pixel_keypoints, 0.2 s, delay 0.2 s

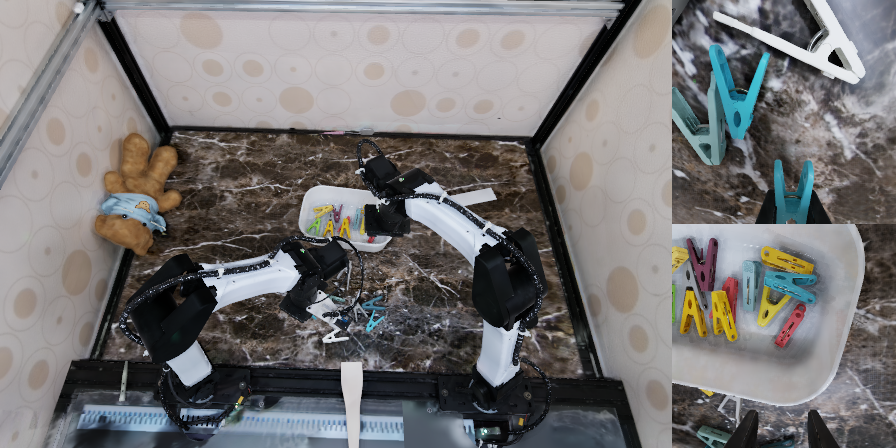R 106 16 971, -9 33 94, 100 4 9, 35. L -70 196 945, -2 49 87, -53 73 -43, 16. Camera 961, 0 -50 -87

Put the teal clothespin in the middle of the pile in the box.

R569538458543561461570564461 L458517484468551495469539487
